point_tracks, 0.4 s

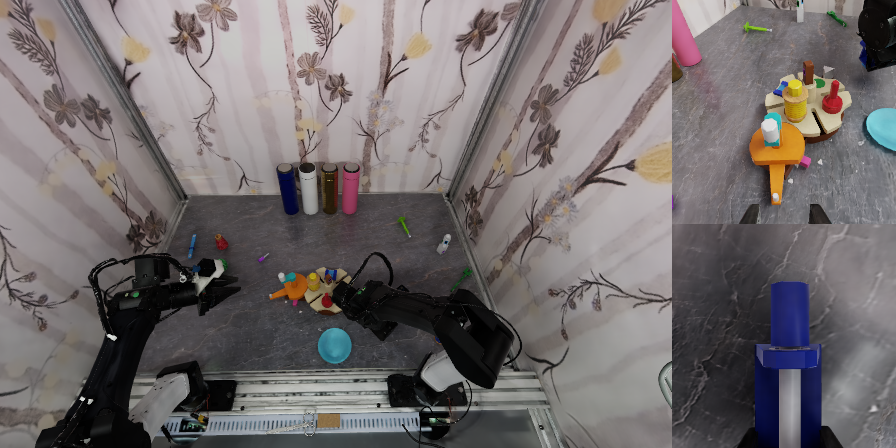R 140 291 847, 36 41 84, 63 56 -54, 29. L -264 157 735, 82 -7 56, 42 74 -53, 25. Camera 877, 0 -64 -77
0: (373.2, 316.7, 0.746)
1: (377.4, 316.0, 0.860)
2: (389.3, 328.3, 0.834)
10: (181.1, 294.6, 0.667)
11: (235.8, 292.6, 0.723)
12: (231.7, 277.7, 0.746)

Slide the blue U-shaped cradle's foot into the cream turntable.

0: (365.2, 290.5, 0.707)
1: (368.0, 300.9, 0.813)
2: (374.3, 304.0, 0.804)
10: (181.1, 294.6, 0.667)
11: (235.8, 292.7, 0.723)
12: (231.7, 277.7, 0.747)
